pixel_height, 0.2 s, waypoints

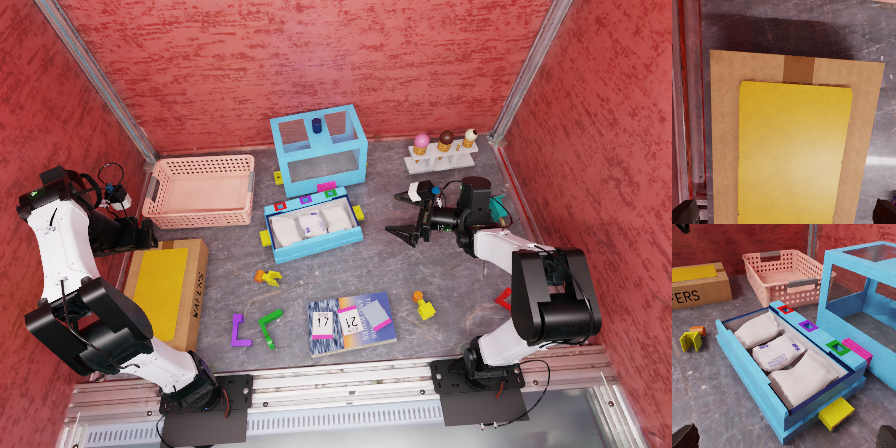R 127 721 475, -93 22 30, 31 -1 95, 88. L -471 701 379, 1 98 20, 99 -4 15, 87. Camera 887, -2 85 53, 100 2 0

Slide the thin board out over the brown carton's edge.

R395213167500500500501 L134244192502509497501
